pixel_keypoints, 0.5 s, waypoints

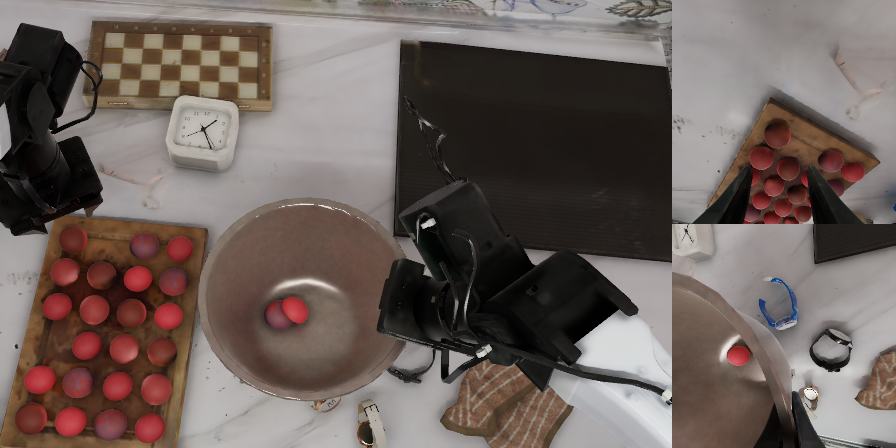R 63 84 746, -34 11 93, 91 30 30, 8. L -302 -10 838, -8 40 91, 88 -39 26, 48. Camera 863, 8 -42 -90

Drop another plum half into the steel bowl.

R624626500554623501572632498 L201416520261478516198514514
